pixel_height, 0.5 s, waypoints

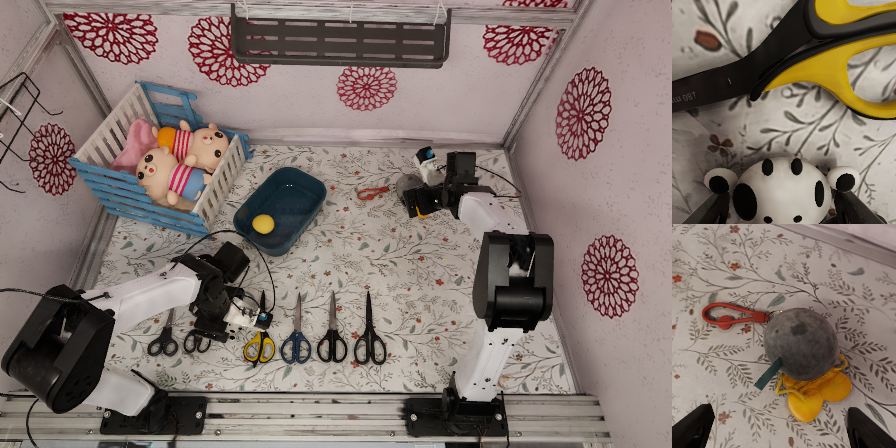R 233 818 606, -27 76 60, 92 1 40, 91. L -226 898 302, 2 100 -1, -24 -1 -97, 67. Camera 918, 2 85 53, 100 -2 0

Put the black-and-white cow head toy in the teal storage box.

R429192110503501501501 L227322020500499500501
